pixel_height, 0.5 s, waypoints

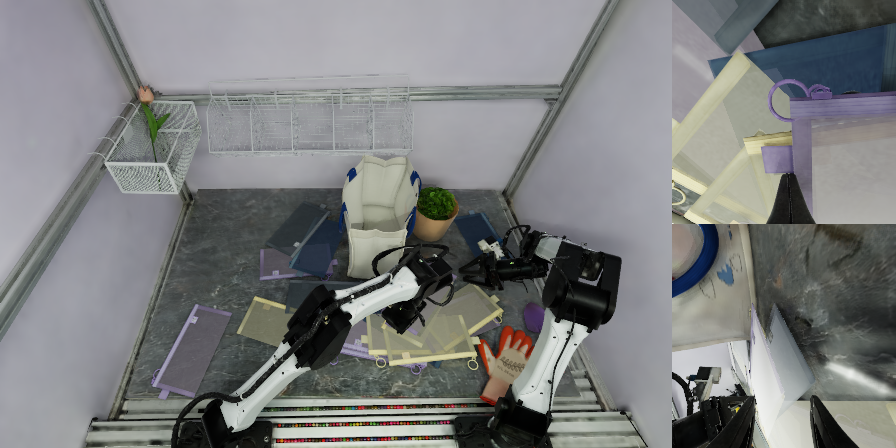R 372 840 499, -82 54 19, 52 84 -14, 42. L 167 860 361, -4 100 -3, 71 4 71, 0. Camera 900, 0 78 63, 100 0 0

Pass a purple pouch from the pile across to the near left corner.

R451273057500498500500 L397324037500500500500
